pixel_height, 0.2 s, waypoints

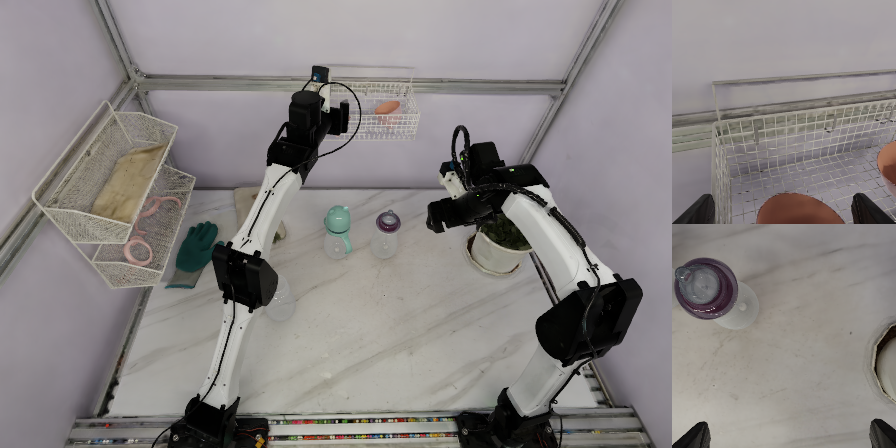R 280 631 552, -14 90 41, 96 2 29, 90. L -5 464 781, 27 6 96, 96 -2 -27, 76. Camera 870, 2 76 65, 100 -2 0

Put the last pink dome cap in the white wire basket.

R439218244517490507501 L327093437506500498501
